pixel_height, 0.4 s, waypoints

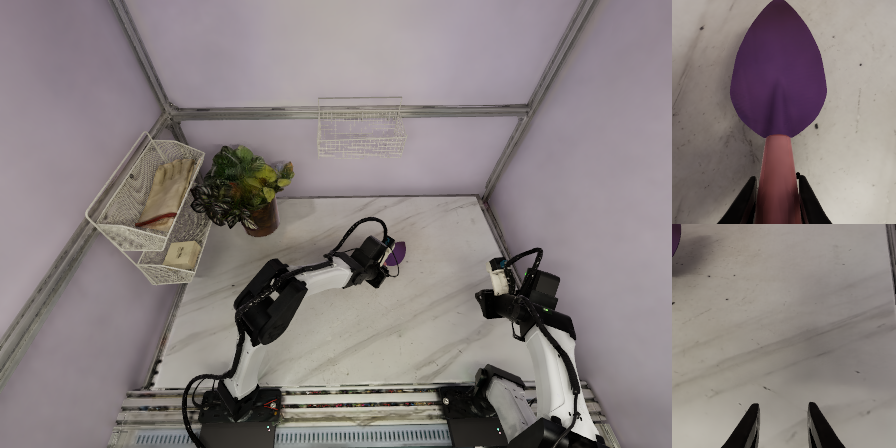R 411 757 360, -7 77 63, 100 1 9, 32. L 131 824 482, 42 79 45, 73 0 -68, 26. Camera 888, 0 77 63, 100 0 0

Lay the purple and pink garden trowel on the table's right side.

R485296131500500500501 L397271066502498499490
